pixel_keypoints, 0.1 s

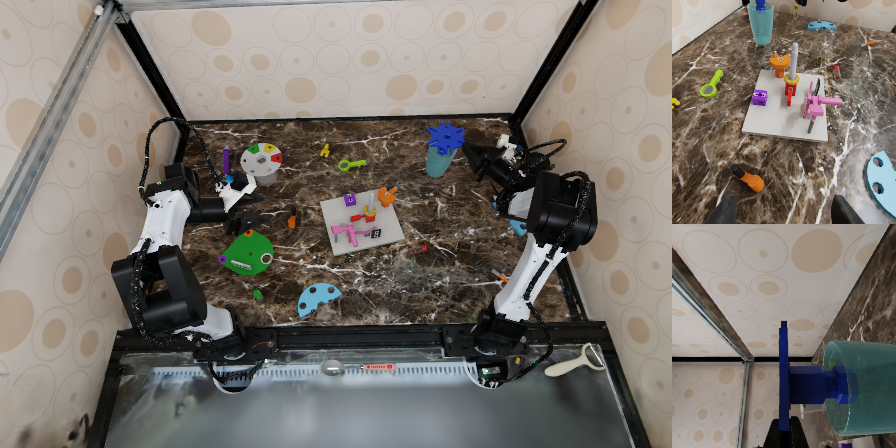R 361 -211 972, -66 -66 36, 2 46 89, 6. L -179 -36 846, 85 -5 52, 33 81 -48, 58. Camera 923, -2 -47 -88

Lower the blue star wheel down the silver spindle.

R670415473635372478633379471 L384462487440483495429442497
